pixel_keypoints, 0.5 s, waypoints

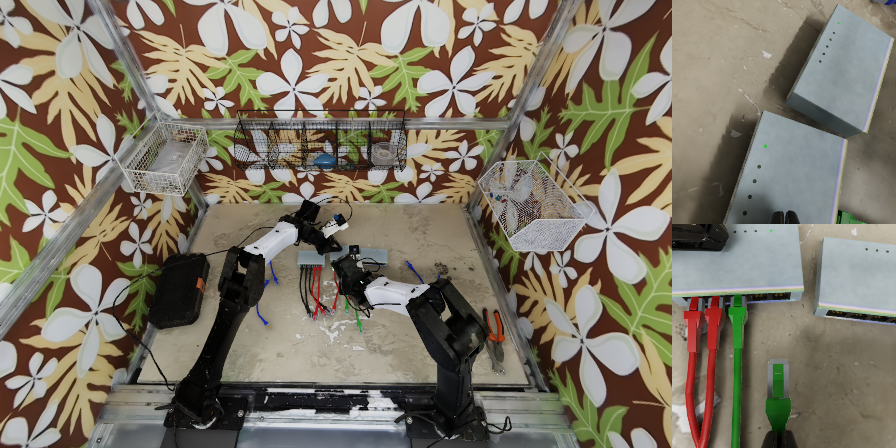R 60 181 941, 1 1 100, 100 -4 -1, 6. L 11 89 1033, 74 39 55, 32 51 -80, 0. Camera 886, -2 -65 -76

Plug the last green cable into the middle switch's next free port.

R518587548514577542518577542 L477517499504538499502533499
